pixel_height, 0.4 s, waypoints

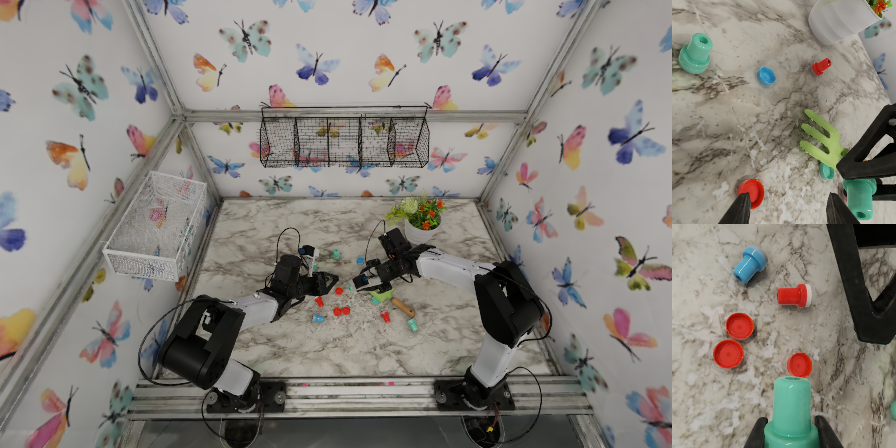R 80 802 415, -70 71 -4, -38 -33 86, 25. L -13 793 433, 72 48 49, 68 -64 -37, 46. Camera 887, 1 77 64, 100 -1 0

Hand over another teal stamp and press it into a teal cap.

R354273111508524530489 L333274132509489467501
